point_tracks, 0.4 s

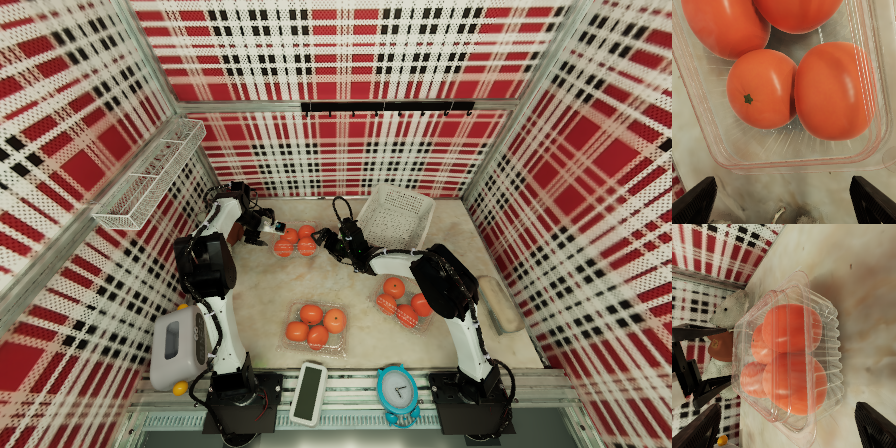R -54 67 863, -71 -14 69, 54 53 66, 94. L -259 32 884, 29 40 87, -22 91 -34, 94. Camera 796, 0 -64 -77
0: (345.0, 248.7, 0.780)
1: (312.4, 234.2, 0.826)
2: (330.0, 248.9, 0.901)
10: (249.6, 219.4, 0.779)
11: (263.9, 246.2, 0.864)
12: (273.5, 218.8, 0.903)

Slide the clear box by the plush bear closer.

0: (341.7, 248.7, 0.779)
1: (309.4, 234.0, 0.825)
2: (327.2, 248.6, 0.900)
10: (250.6, 219.7, 0.780)
11: (264.8, 246.5, 0.865)
12: (274.3, 219.1, 0.904)
